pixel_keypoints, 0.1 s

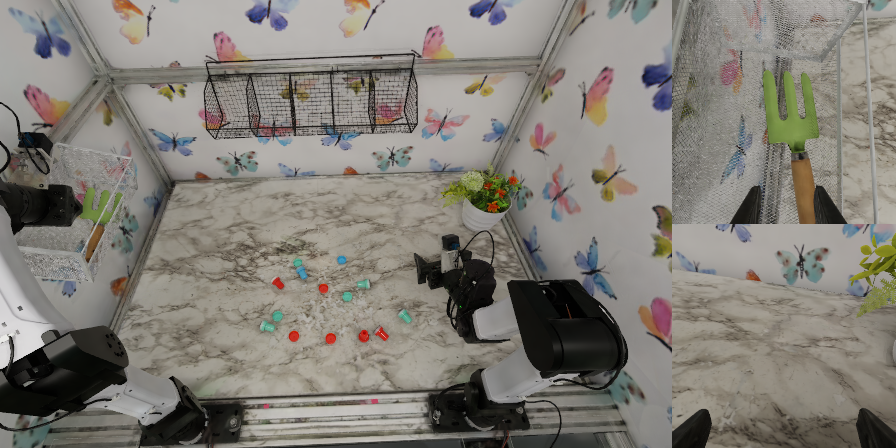R 259 79 848, -22 -55 80, 97 -23 10, 93. L -494 -29 583, -20 1 98, 98 0 20, 36. Camera 808, -1 -62 -78

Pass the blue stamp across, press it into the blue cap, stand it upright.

R621592500 L200461456266465467226468461
